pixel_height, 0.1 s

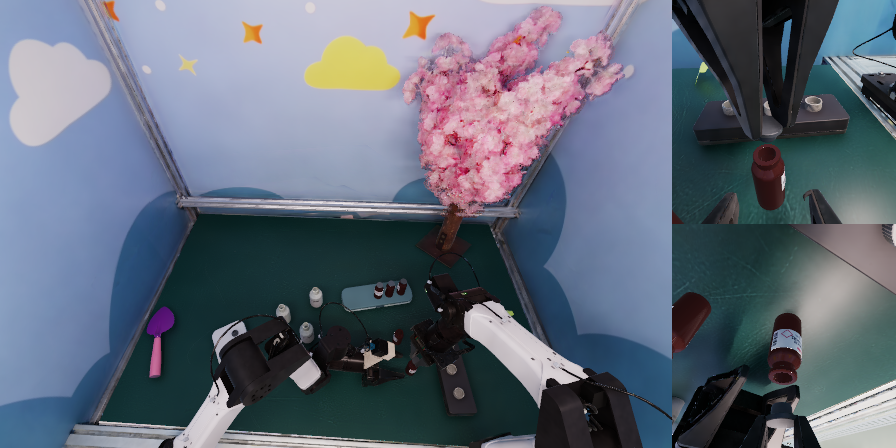R 194 766 270, -32 94 -9, 48 8 -87, 17. L 157 812 270, 99 15 -6, -6 -1 -100, 45. Camera 860, 0 73 68, 100 0 0

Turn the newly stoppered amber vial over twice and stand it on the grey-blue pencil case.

R417359090498501500483 L402365044500500500501
